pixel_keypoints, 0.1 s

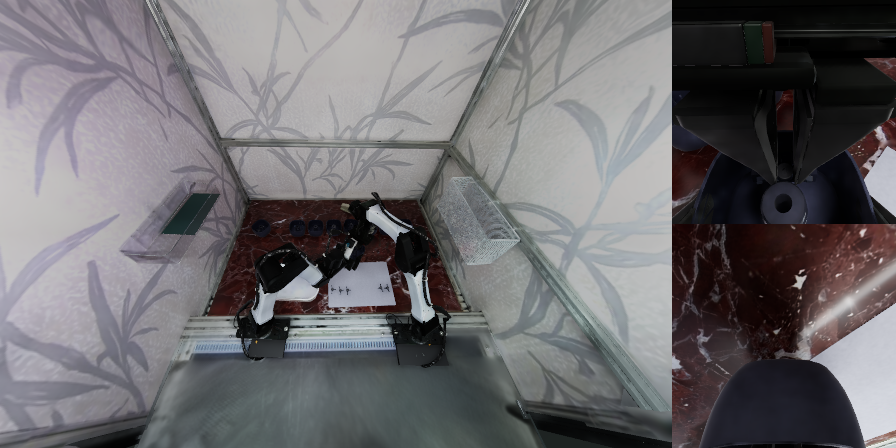R 106 109 912, -12 72 69, 75 52 -41, 10. L 85 130 902, 62 -35 70, 75 53 -40, 84. Camera 867, 2 -63 -78

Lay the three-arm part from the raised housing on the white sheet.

R527508493520533490523535496 L502559500525549503510532497
